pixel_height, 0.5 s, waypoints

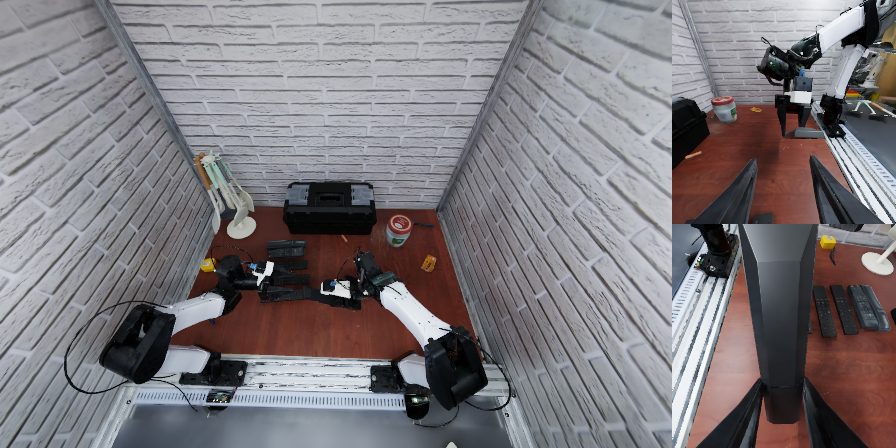R -10 792 325, -72 69 5, -2 -9 100, 40. L -153 723 350, 100 4 -1, -1 0 -100, 56. Camera 932, 0 77 64, 100 1 0

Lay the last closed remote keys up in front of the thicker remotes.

R326294187499510558489 L291281258499521496514
